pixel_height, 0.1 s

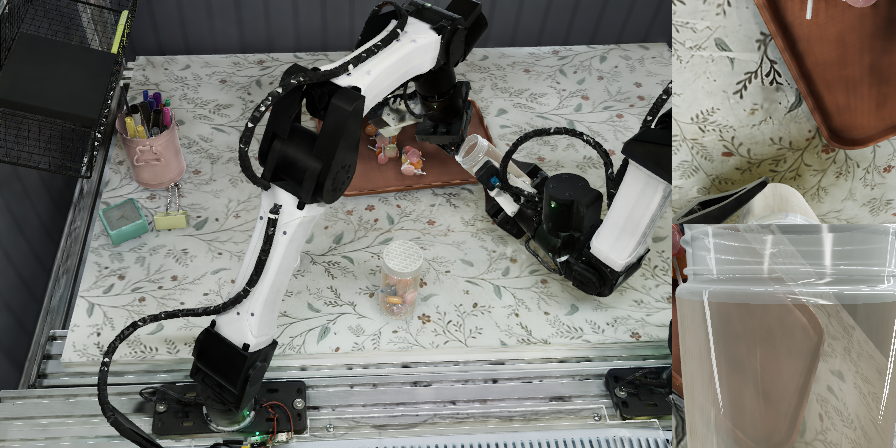R 264 789 755, -31 19 93, 64 -68 36, 53. L 180 735 769, 31 95 10, 25 -18 95, 12. Camera 861, 0 77 64, 100 0 0

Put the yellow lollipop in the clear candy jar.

R503177072500500500459 L436130144503509507522
